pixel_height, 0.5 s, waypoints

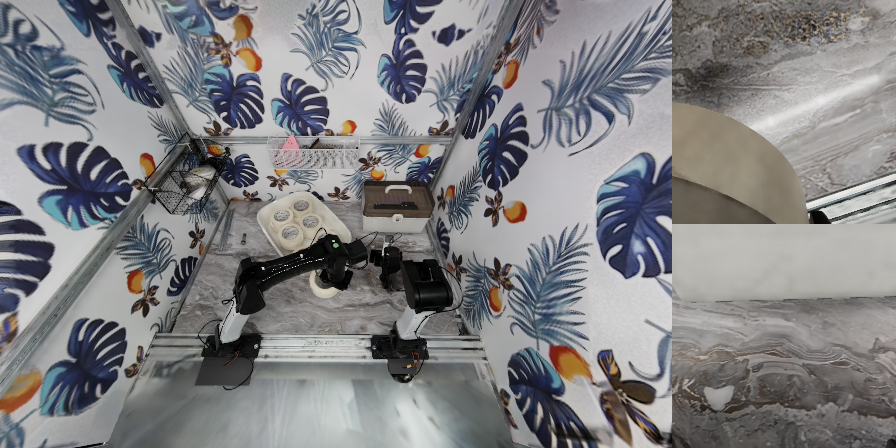R 220 847 541, 7 47 88, 100 0 -8, 93. L 1 750 329, 3 100 0, 92 -3 -40, 23. Camera 891, 0 77 64, 100 0 0

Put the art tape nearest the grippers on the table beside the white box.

R384251045 L338292066499499505477
